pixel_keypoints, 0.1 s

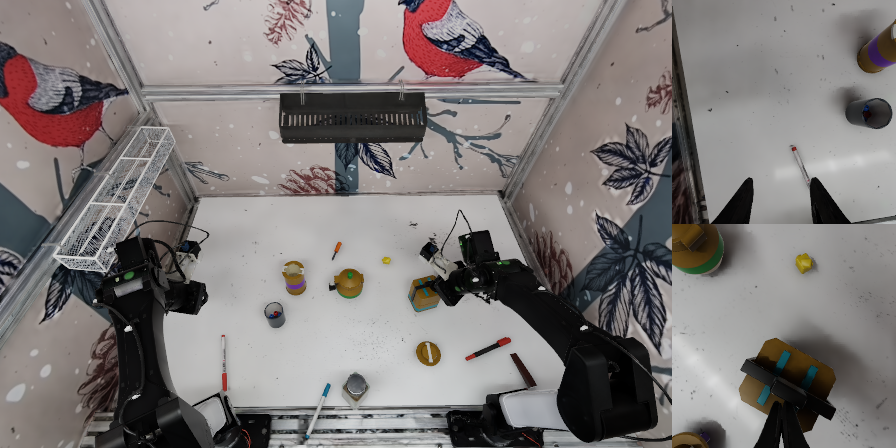R 260 165 868, -34 28 90, 72 -54 44, 0. L -324 168 762, 7 26 96, 99 12 -11, 40. Camera 883, -1 -64 -77

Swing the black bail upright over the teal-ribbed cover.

R650615451613625457617618457 L331604500374611499347606500
